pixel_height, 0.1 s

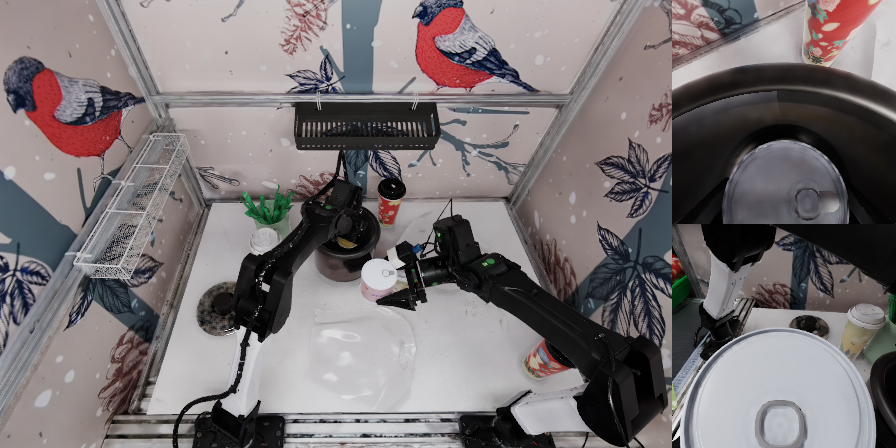R 95 632 349, -94 32 -9, -9 1 100, 74. L 39 768 612, 26 82 51, 89 0 -46, 71. Camera 908, 0 77 63, 100 0 0

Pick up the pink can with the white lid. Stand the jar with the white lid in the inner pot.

R379285276500500500459 L348236101500500500459
